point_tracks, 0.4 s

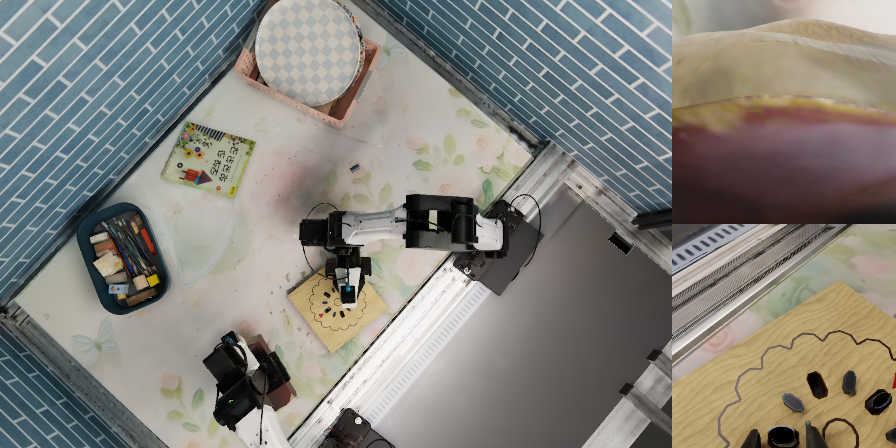R 33 170 1235, 6 89 45, -100 4 5, 24. L -161 332 1160, 1 11 99, 84 -54 5, 74. Camera 1283, 0 -9 -100
0: (347.6, 252.2, 1.181)
1: (359.4, 296.5, 1.234)
2: (340.7, 297.2, 1.236)
10: (253.0, 386.5, 1.041)
11: (280.4, 363.8, 1.162)
12: (244.0, 387.7, 1.158)

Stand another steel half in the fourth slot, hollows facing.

0: (350.8, 245.2, 1.166)
1: (359.6, 290.8, 1.220)
2: (340.8, 290.6, 1.221)
10: (253.0, 386.5, 1.041)
11: (272.7, 368.8, 1.161)
12: (251.8, 382.5, 1.159)
